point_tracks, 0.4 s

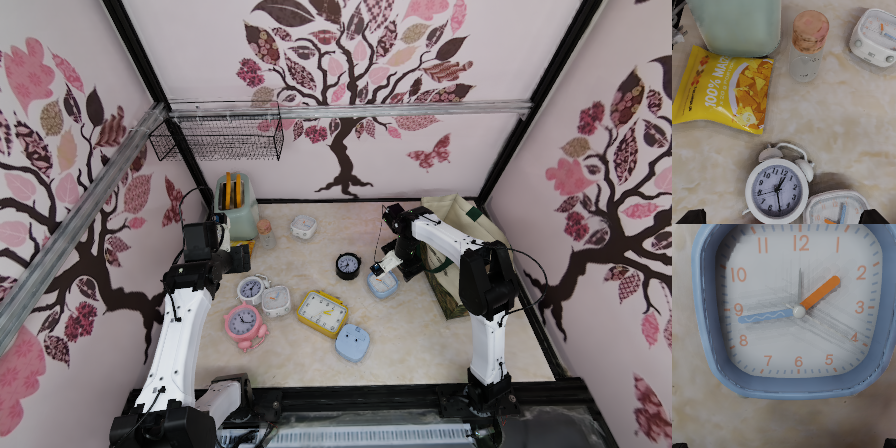R 206 146 933, 1 65 76, -49 -66 57, 88. L -278 84 767, -5 -6 100, 100 -7 5, 70. Camera 891, -1 -64 -77
0: (405.5, 247.0, 0.841)
1: (409.7, 281.3, 0.902)
2: (389.2, 256.6, 0.963)
10: (216.4, 264.2, 0.647)
11: (249.5, 253.8, 0.769)
12: (215.6, 256.3, 0.764)

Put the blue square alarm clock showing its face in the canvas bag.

0: (402.6, 252.0, 0.875)
1: (406.8, 284.5, 0.937)
2: (386.8, 260.4, 0.997)
10: (216.4, 264.2, 0.647)
11: (249.6, 253.8, 0.769)
12: (215.6, 256.3, 0.764)
